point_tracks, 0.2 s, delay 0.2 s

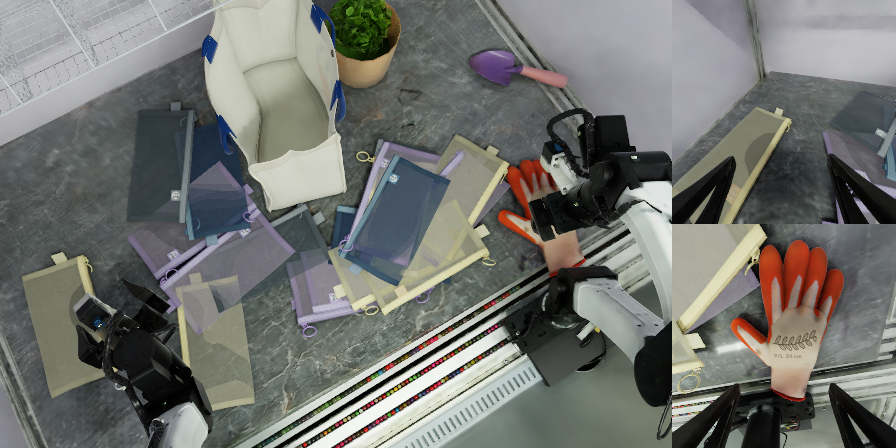R 383 -10 961, -1 22 98, 96 -29 7, 91. L -371 136 911, -72 -49 50, 65 -73 22, 95. Camera 1010, 0 -26 -97
0: (592.5, 199.8, 0.844)
1: (530.3, 227.7, 0.957)
2: (590.9, 209.1, 0.965)
10: (147.3, 353.2, 0.851)
11: (132.5, 281.5, 0.923)
12: (79.7, 335.7, 0.898)

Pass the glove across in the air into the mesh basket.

0: (603.3, 207.2, 0.838)
1: (543.3, 244.2, 0.945)
2: (603.9, 225.1, 0.954)
